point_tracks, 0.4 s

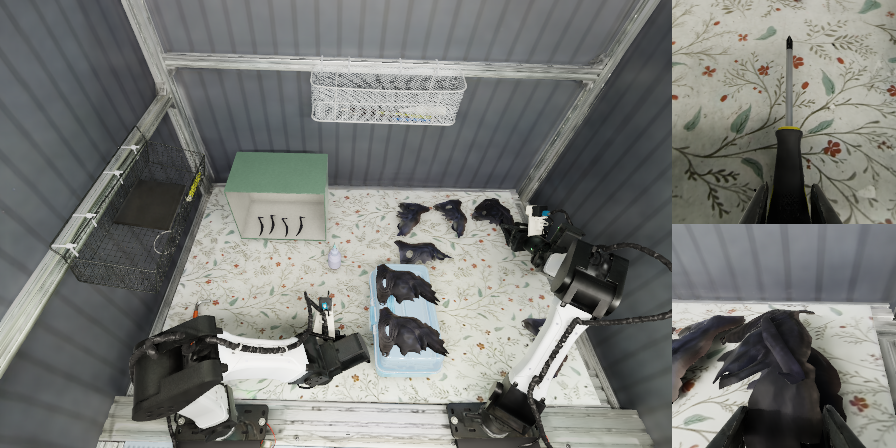R 565 8 1056, -25 -52 82, 97 -9 24, 46. L -27 282 841, 2 -6 100, 100 4 -2, 25. Camera 877, 1 -62 -78
0: (539.3, 247.9, 0.958)
1: (502.5, 227.3, 1.049)
2: (519.5, 225.5, 1.064)
10: (322.5, 355.4, 0.721)
11: (334.2, 334.3, 0.840)
12: (316.8, 333.5, 0.841)

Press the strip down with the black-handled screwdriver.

0: (540.5, 248.7, 0.956)
1: (506.0, 227.1, 1.047)
2: (520.6, 225.5, 1.059)
10: (322.5, 355.5, 0.721)
11: (333.1, 334.3, 0.840)
12: (317.9, 333.7, 0.841)
